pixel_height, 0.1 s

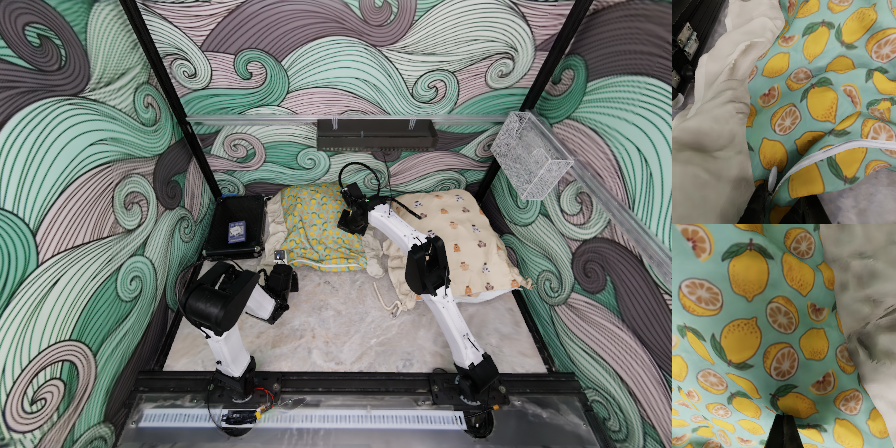R 35 794 667, -25 89 39, 90 36 -24, 0. L -187 848 515, -6 53 85, 100 0 7, 23. Camera 866, -1 75 66, 100 1 0

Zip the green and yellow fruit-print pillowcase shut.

R347229071500500500500 L286272018500500500492
